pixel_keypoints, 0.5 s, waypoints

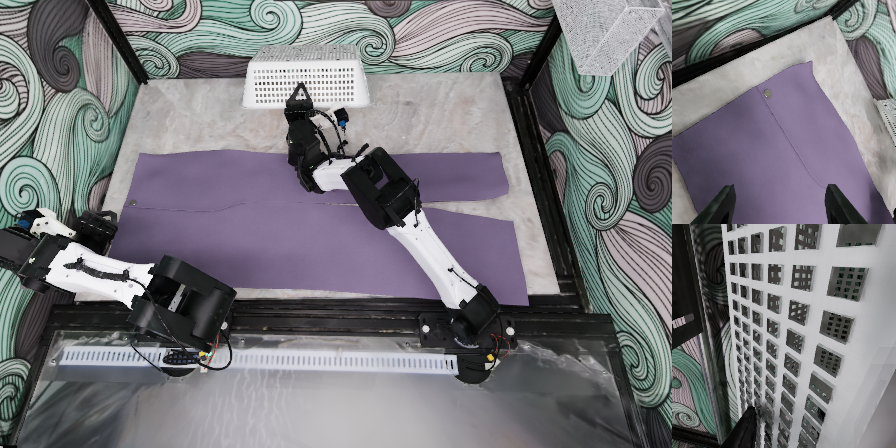R -83 -328 982, 1 -95 31, 11 31 95, 39. L -477 9 807, -10 -40 91, 54 -79 -29, 60. Camera 862, -2 -46 -89

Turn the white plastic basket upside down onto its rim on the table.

R468377496451309512467345531 L241547500277485501265527499
